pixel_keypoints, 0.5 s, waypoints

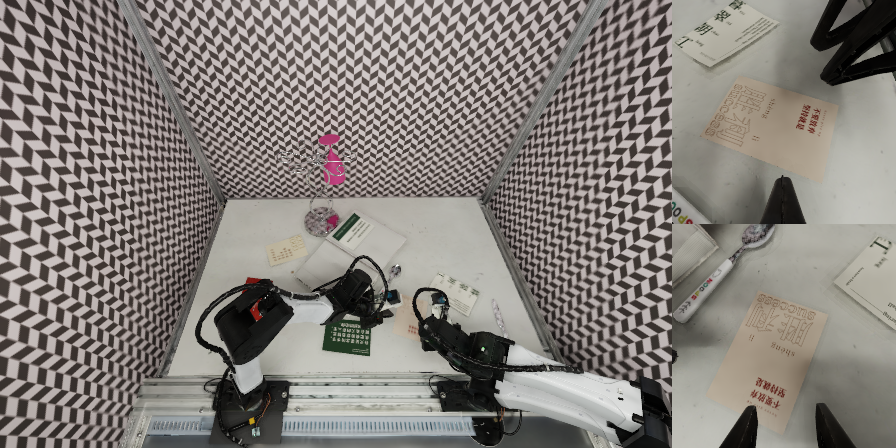R 266 292 795, -9 -2 100, 100 -4 9, 36. L 160 275 835, 82 35 45, 2 77 -64, 0. Camera 881, -1 -63 -78

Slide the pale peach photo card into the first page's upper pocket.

R603686523586647523601654511 L521622507553638510552628509
